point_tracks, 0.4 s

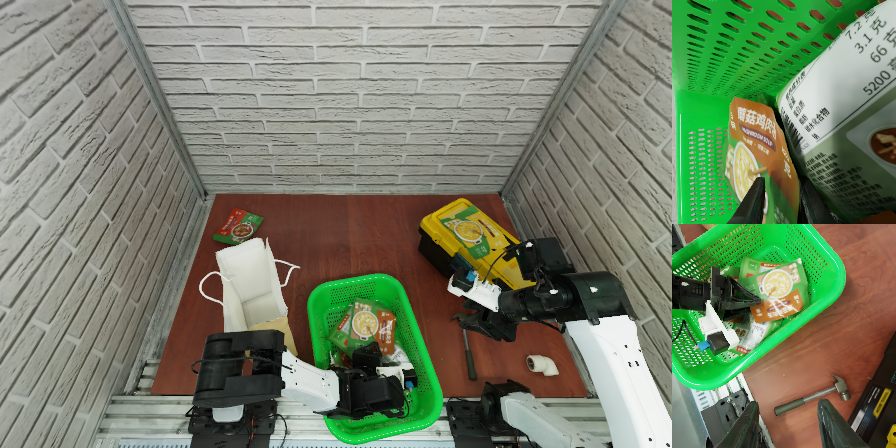R 273 188 657, -48 37 79, 42 -70 58, 40. L 100 327 820, 34 -26 90, 5 96 26, 23. Camera 883, 0 -63 -78
0: (522.9, 305.4, 0.562)
1: (465.0, 327.7, 0.640)
2: (470.3, 302.6, 0.675)
10: (362.4, 383.9, 0.712)
11: (375.0, 357.9, 0.826)
12: (374.8, 343.5, 0.814)

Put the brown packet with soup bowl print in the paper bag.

0: (522.9, 305.4, 0.562)
1: (465.1, 327.7, 0.640)
2: (470.3, 302.7, 0.675)
10: (362.2, 385.1, 0.710)
11: (374.5, 355.5, 0.822)
12: (374.3, 347.8, 0.816)
